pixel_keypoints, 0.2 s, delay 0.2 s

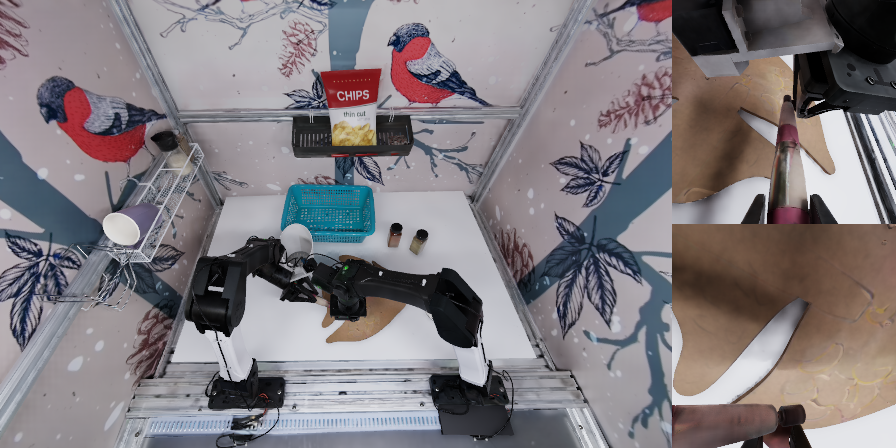R 36 286 838, 2 65 76, 100 0 -2, 14. L -70 222 838, 81 54 23, -11 52 -85, 24. Camera 891, 0 -63 -77

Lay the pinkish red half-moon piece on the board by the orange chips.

R518615496514640497520640497 L444578499476611512478603488
